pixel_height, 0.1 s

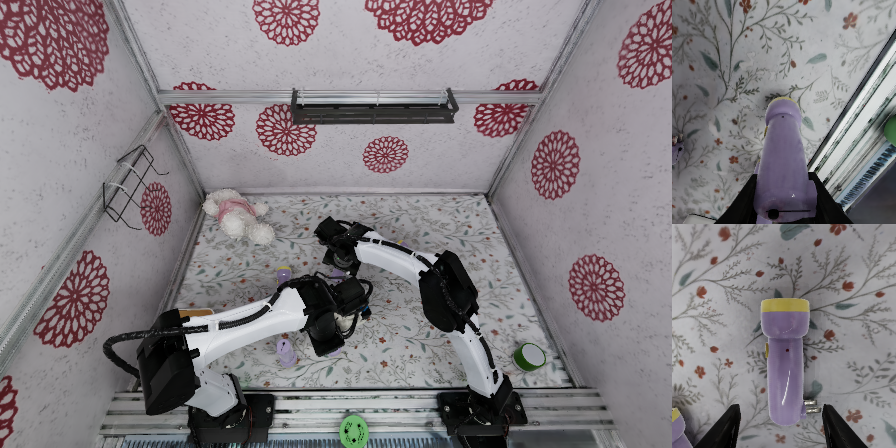R 16 812 520, -5 92 39, 92 20 -35, 59. L -25 755 262, 6 100 5, 40 2 -92, 38. Camera 888, 0 77 64, 100 0 0

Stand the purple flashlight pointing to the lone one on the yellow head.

R343262079503499497500 L319344130494498509462
